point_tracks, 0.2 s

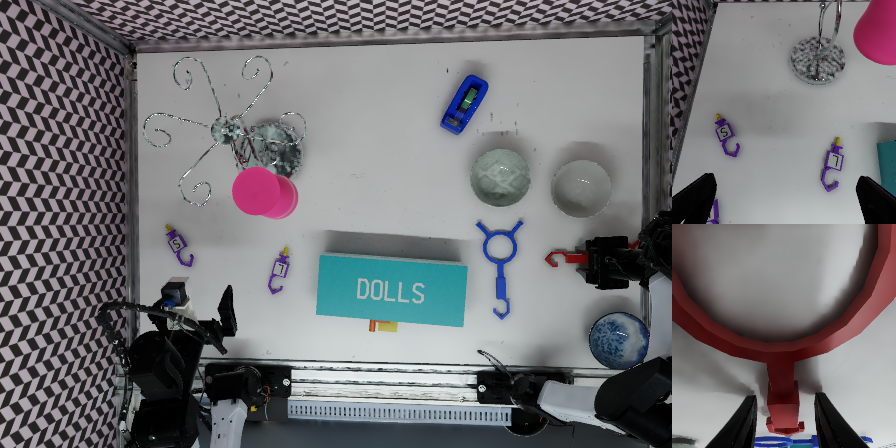R 514 74 1011, -20 -1 98, 2 100 1, 40. L -244 125 884, 6 -72 69, 100 -1 -10, 93. Camera 1071, -10 2 -99
0: (627.2, 264.4, 0.894)
1: (581.7, 244.9, 1.011)
2: (582.2, 273.6, 1.012)
10: (184.0, 351.6, 0.801)
11: (232.6, 292.6, 0.878)
12: (172.4, 292.2, 0.889)

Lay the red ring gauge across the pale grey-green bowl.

0: (627.2, 264.5, 0.894)
1: (581.8, 254.5, 1.011)
2: (582.0, 264.1, 1.012)
10: (183.9, 351.6, 0.801)
11: (232.7, 292.6, 0.878)
12: (172.5, 292.1, 0.889)
